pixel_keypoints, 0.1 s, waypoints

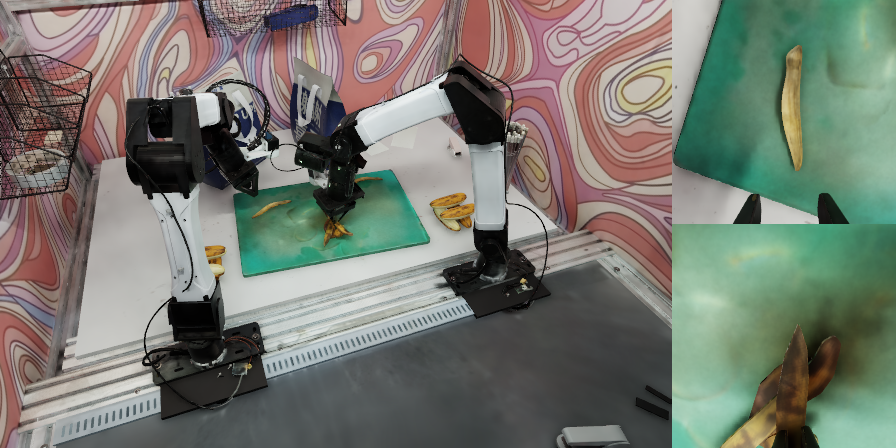R 0 -14 996, -9 64 77, 83 -37 41, 9. L -207 -86 1008, 27 58 77, 59 54 -60, 33. Camera 709, -1 -74 -67

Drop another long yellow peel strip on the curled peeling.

R505438500491497495509485506 L397398510424459508413441512
